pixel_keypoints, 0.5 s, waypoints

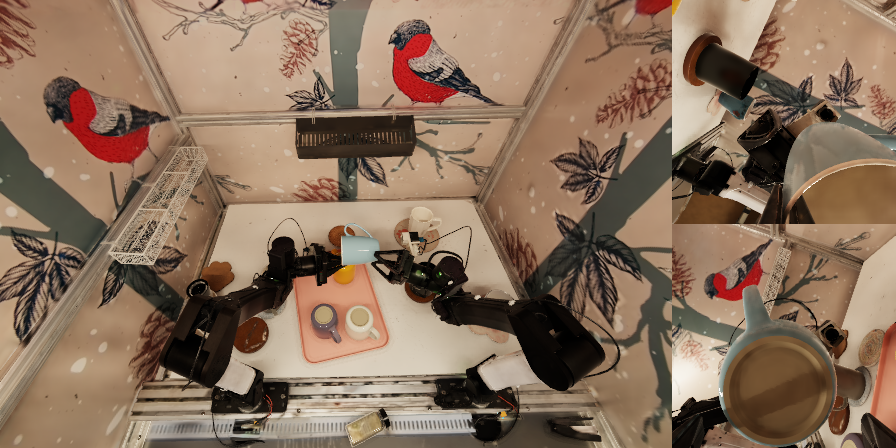R 113 100 752, -93 -33 18, 4 38 93, 93. L 28 109 778, 98 -8 19, 0 -93 -37, 5. Camera 873, -2 -65 -76

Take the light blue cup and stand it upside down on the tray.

R570561518530530508527548518 L468563500510553502510560498
